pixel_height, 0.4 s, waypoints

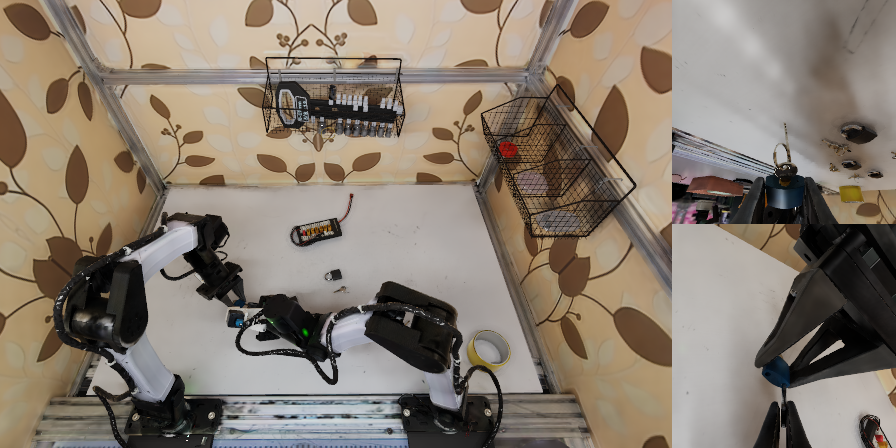R -212 793 379, -75 41 53, 22 -60 77, 3. L -253 796 393, 37 89 -28, 58 2 81, 24. Camera 892, -1 78 63, 100 1 0

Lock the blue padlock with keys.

R253309098443530541497 L237302096500500500477
